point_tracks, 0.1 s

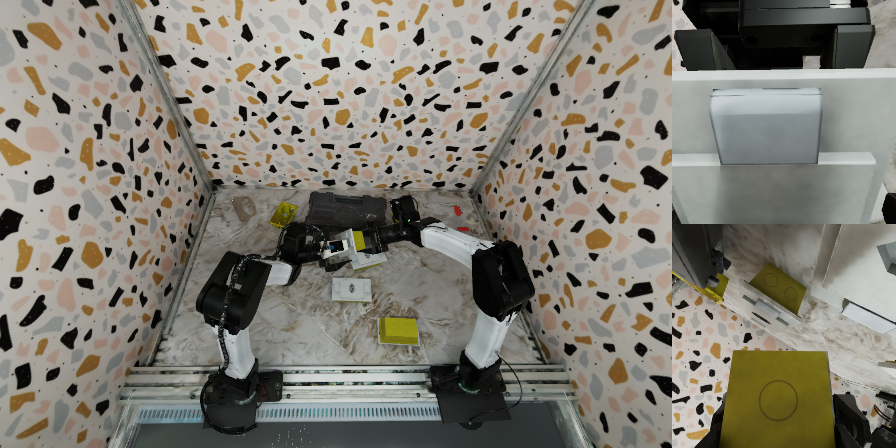R 68 57 900, -85 24 46, 20 97 -13, 57. L 29 72 892, 90 -13 42, 20 97 -13, 92. Camera 882, 3 -61 -79
0: (392.2, 233.6, 0.844)
1: (354.7, 230.2, 0.905)
2: (359.5, 253.4, 0.895)
10: (310.0, 252.8, 0.842)
11: (348.7, 263.7, 0.885)
12: (341.5, 229.4, 0.900)

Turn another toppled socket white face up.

0: (392.0, 233.8, 0.845)
1: (354.8, 231.5, 0.906)
2: (359.3, 252.7, 0.896)
10: (310.8, 250.9, 0.840)
11: (349.3, 259.6, 0.883)
12: (342.8, 228.9, 0.895)
